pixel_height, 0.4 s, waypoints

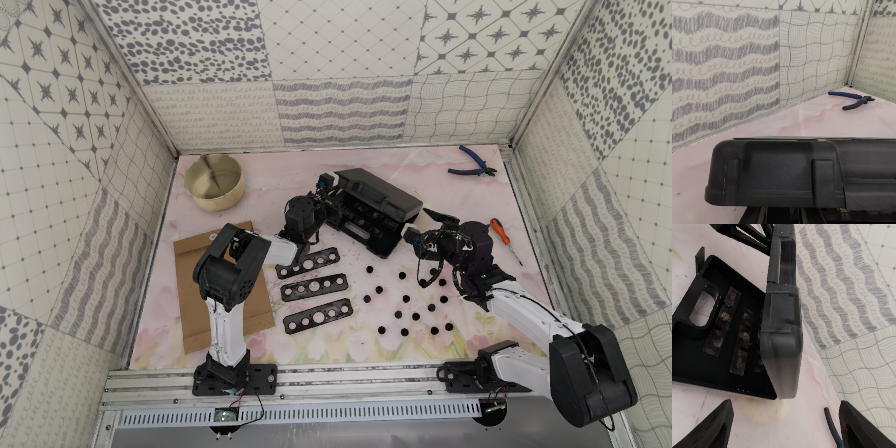R 197 815 477, -47 35 81, 40 -73 56, 73. L -4 836 602, 58 11 81, 81 -1 -59, 21. Camera 977, -2 86 51, 100 2 0

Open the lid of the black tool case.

R419224170503497503501 L341190140500500500499
